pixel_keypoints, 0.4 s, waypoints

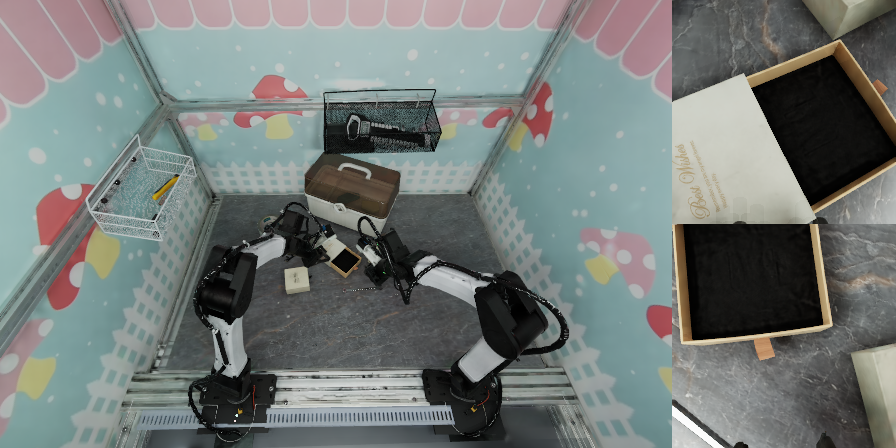R 113 154 926, -37 22 90, 74 -52 43, 27. L -39 110 973, 66 29 69, 38 67 -64, 26. Camera 887, 1 -62 -78

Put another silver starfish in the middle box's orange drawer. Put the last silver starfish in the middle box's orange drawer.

R560564465542584473559576464 L467585348486616374481593382
